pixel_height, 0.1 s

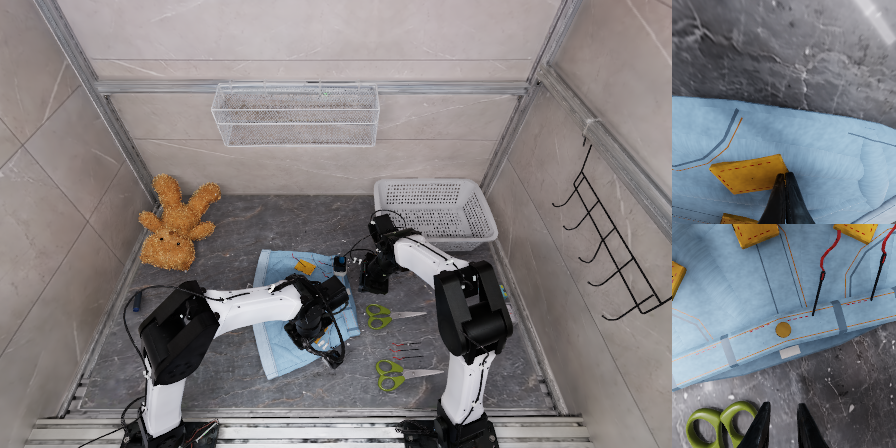R 79 822 474, -37 93 8, 10 -4 99, 21. L -64 857 348, -3 100 9, -77 3 -63, 0. Camera 883, 0 76 65, 100 -1 0

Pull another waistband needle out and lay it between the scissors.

R353280061500503513501 L309337011500501502500
